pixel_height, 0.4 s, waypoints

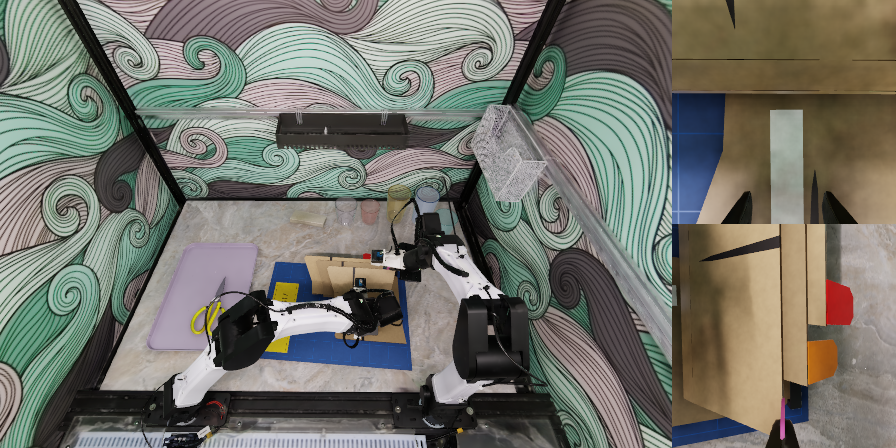R 164 760 472, -40 86 32, 7 -32 95, 1. L 60 858 354, 3 91 42, 100 0 -6, 39. Camera 887, 0 76 65, 100 0 0

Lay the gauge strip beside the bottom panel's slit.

R393268127500499500499 L358318048500500500501
